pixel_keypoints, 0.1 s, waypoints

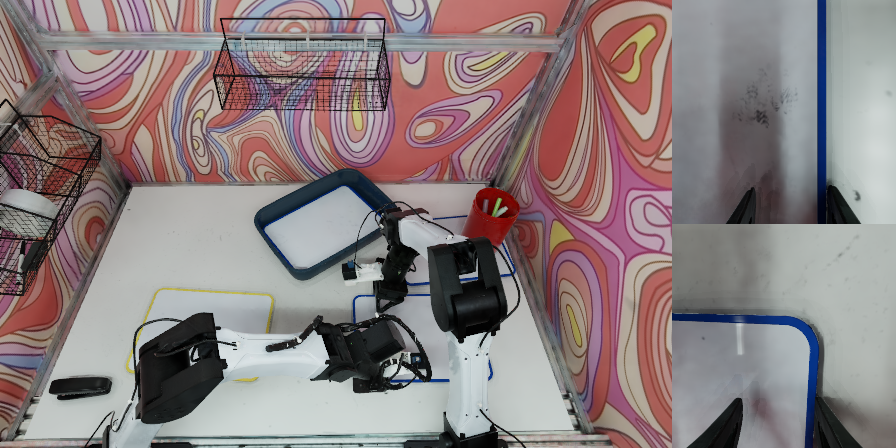R 105 183 946, -26 77 59, -1 -61 79, 51. L 99 314 839, 43 40 81, 2 89 -45, 48. Camera 868, 0 -63 -77

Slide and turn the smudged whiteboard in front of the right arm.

R559572500547648481543617488 L529704506553725515548681506
